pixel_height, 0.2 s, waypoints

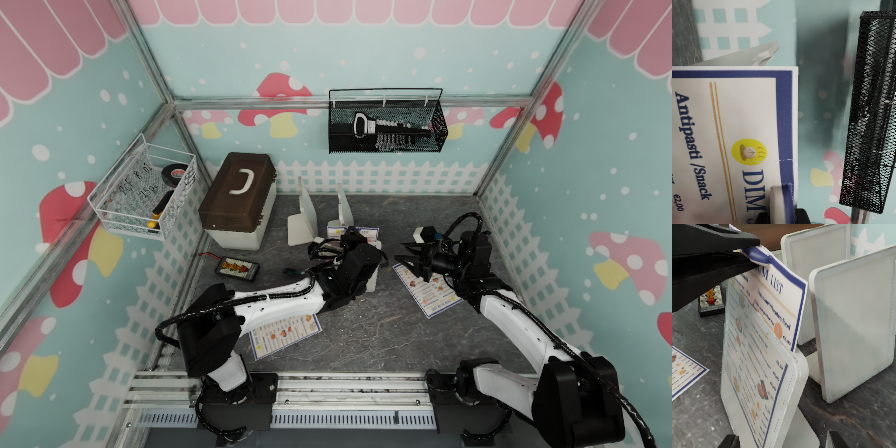R 187 653 419, -83 28 48, 50 1 86, 38. L 48 616 464, 2 20 98, 2 -98 19, 8. Camera 881, 0 78 62, 100 0 0

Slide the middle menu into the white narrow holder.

R402253229500500500499 L352235253501500499492
